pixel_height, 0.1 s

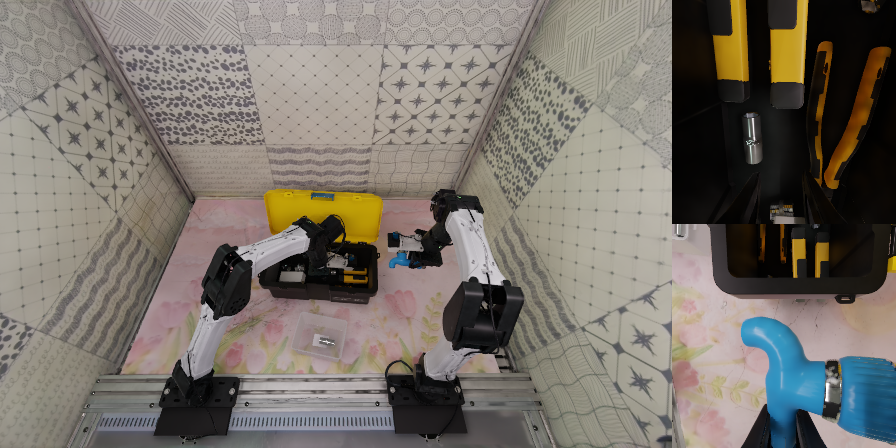R 221 679 417, -30 95 1, 8 1 100, 18. L -40 819 460, 14 99 4, -3 4 -100, 32. Camera 882, 0 77 64, 100 0 0

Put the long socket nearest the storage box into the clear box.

R413262202500500500482 L325273060505501502512
